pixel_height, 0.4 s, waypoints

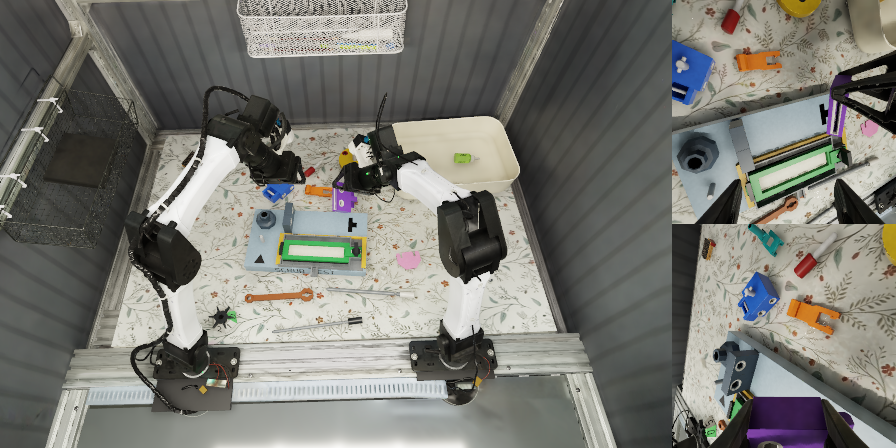R -3 828 602, -67 69 28, 75 62 25, 47. L -130 745 561, 39 90 20, 91 -33 -26, 60. Camera 959, -2 86 50, 100 3 0

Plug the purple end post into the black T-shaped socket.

R316167177475515556455 L291180214500500500501
